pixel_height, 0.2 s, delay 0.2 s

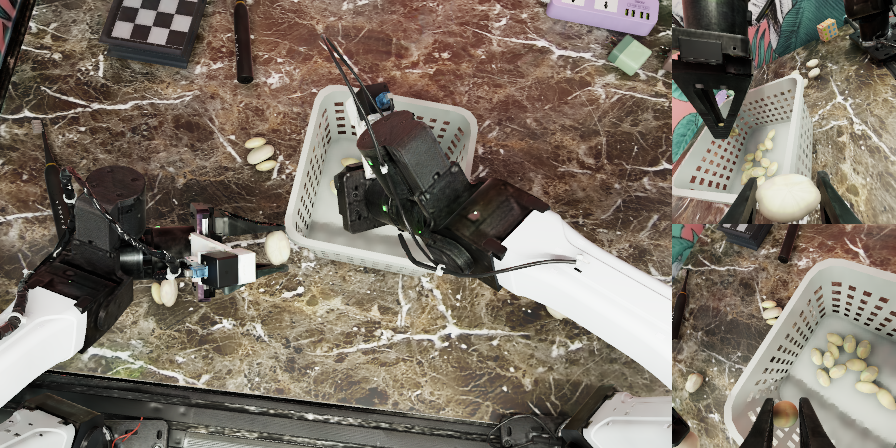R 10 723 304, -47 73 49, 88 32 36, 17. L -78 734 226, 95 28 13, -2 47 -88, 40. Camera 883, -1 94 33, 100 1 0

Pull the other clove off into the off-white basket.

R357142130516503480483 L317275148488484506460
